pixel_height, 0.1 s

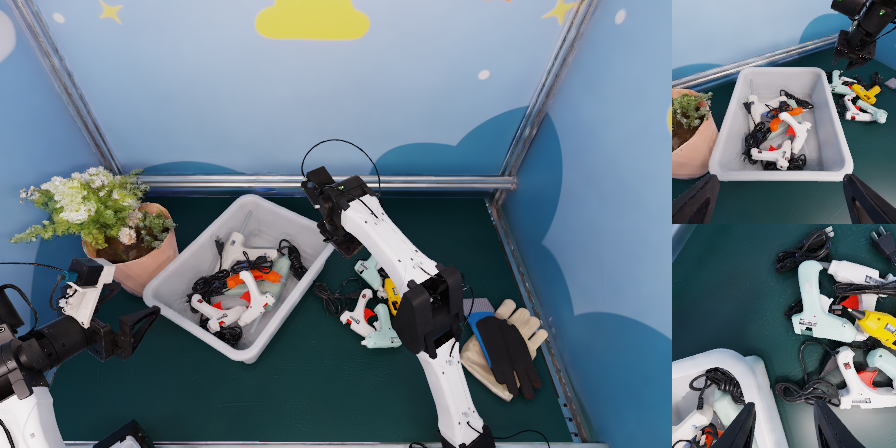R 33 721 563, 12 93 35, 68 17 -71, 44. L -327 571 323, 45 43 79, 87 -1 -49, 91. Camera 895, 1 76 65, 100 -1 0

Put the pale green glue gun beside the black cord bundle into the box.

R358244155498501489499 L133301324500500500501
